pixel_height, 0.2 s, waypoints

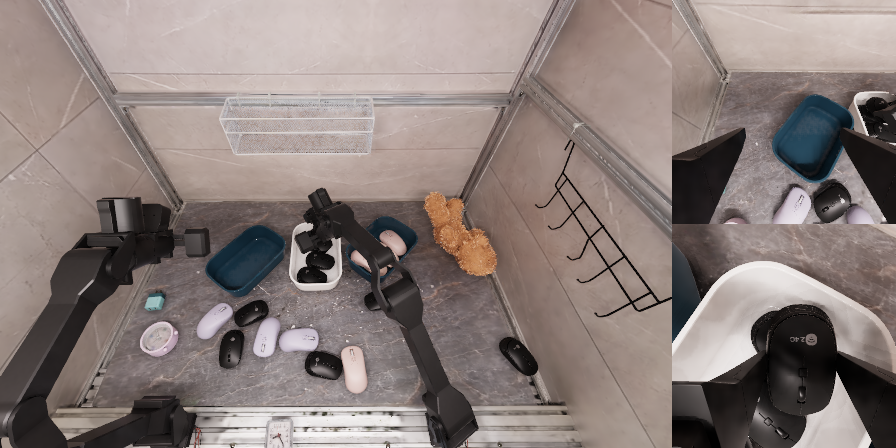R -51 744 569, -25 88 40, 85 0 53, 56. L -364 520 402, 0 65 76, 100 -1 0, 86. Camera 803, 0 76 65, 100 0 0

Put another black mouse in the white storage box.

R320238059500500500515 L183236283500500500500
